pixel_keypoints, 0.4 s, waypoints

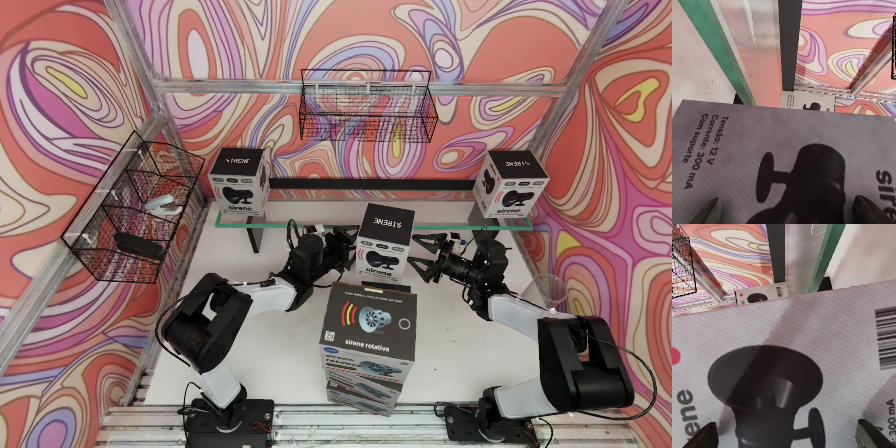R 203 66 842, -83 -36 43, -3 79 61, 73. L 56 40 874, 71 -44 55, 3 -77 -64, 69. Camera 881, 0 -66 -75

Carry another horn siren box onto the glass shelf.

R632535417585485423580526425 L507541406547486396542529411
